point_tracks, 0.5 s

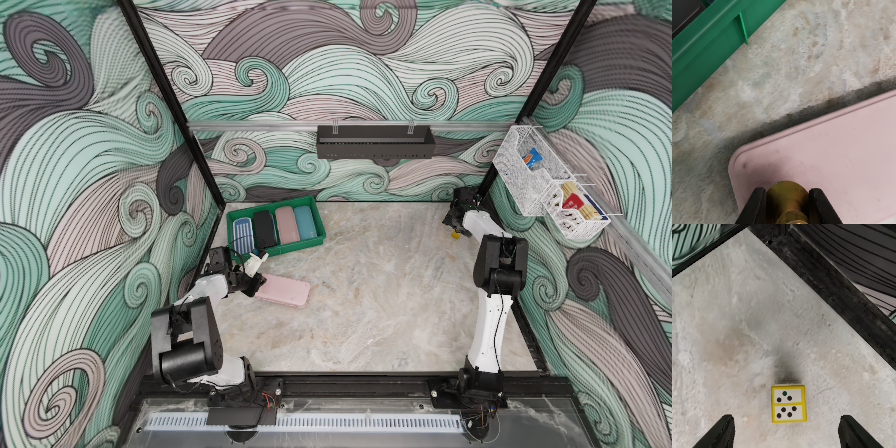R 486 4 1062, 40 14 91, 75 52 -41, 61. L -260 188 925, 33 13 94, 84 41 -35, 27. Camera 895, -1 -65 -76
0: (460.9, 220.3, 0.953)
1: (450.7, 219.8, 1.078)
2: (470.1, 230.5, 1.045)
10: (236.2, 281.6, 0.813)
11: (265.1, 282.5, 0.917)
12: (254.8, 275.8, 0.934)

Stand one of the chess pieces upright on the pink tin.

0: (458.9, 223.8, 0.969)
1: (449.7, 223.7, 1.094)
2: (468.6, 234.2, 1.060)
10: (236.2, 281.6, 0.813)
11: (262.1, 280.5, 0.922)
12: (257.7, 277.7, 0.929)
